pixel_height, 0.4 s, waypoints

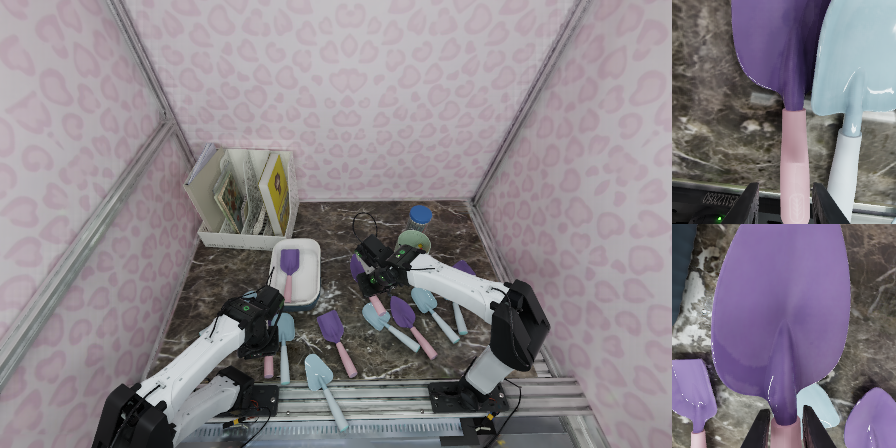R 103 780 394, -21 95 23, 93 11 36, 18. L -195 834 228, -2 100 -1, 99 2 16, 35. Camera 894, 1 77 64, 100 -1 0

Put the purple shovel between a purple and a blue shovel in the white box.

R320270144505526513482 L265350064501498498499
